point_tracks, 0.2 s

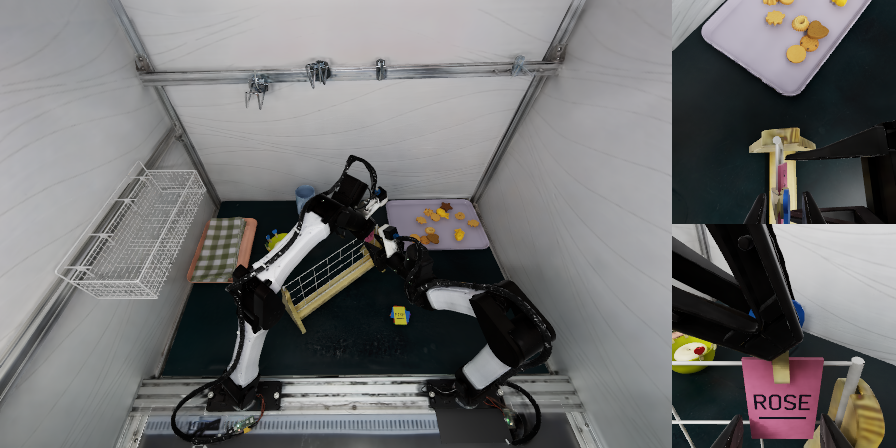R 117 57 881, -61 -51 60, 79 -48 39, 42. L 100 7 835, 53 18 83, 60 61 -51, 19. Camera 895, -2 -64 -77
0: (400.3, 264.0, 0.809)
1: (365.2, 246.5, 0.869)
2: (379.2, 236.8, 0.893)
10: (349.8, 218.7, 0.735)
11: (373.1, 230.3, 0.825)
12: (364.6, 222.5, 0.845)

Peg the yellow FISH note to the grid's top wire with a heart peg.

0: (405.4, 268.3, 0.792)
1: (369.7, 250.2, 0.855)
2: (383.7, 240.8, 0.878)
10: (343.2, 217.0, 0.711)
11: (368.0, 229.0, 0.800)
12: (359.2, 220.8, 0.821)
